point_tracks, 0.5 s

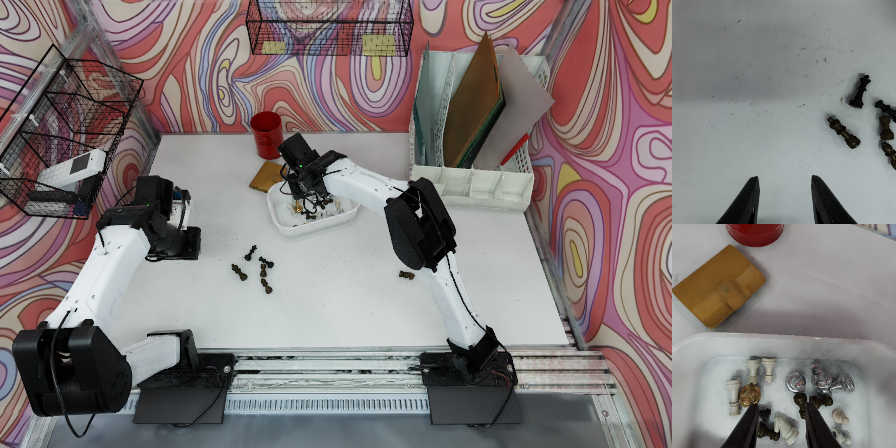R -76 -106 1003, -16 -4 99, 93 -34 14, 31. L -330 58 859, 1 25 97, 100 0 -2, 38. Camera 879, -1 -56 -83
0: (311.2, 180.5, 0.885)
1: (297.8, 187.0, 0.999)
2: (316.0, 180.8, 1.006)
10: (165.6, 238.3, 0.743)
11: (202.2, 249.7, 0.858)
12: (176.7, 249.6, 0.859)

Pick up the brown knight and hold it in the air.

0: (354.6, 198.0, 0.812)
1: (352.4, 227.6, 0.917)
2: (365.1, 211.4, 0.928)
10: (165.6, 238.3, 0.743)
11: (202.5, 249.7, 0.858)
12: (176.4, 249.5, 0.859)
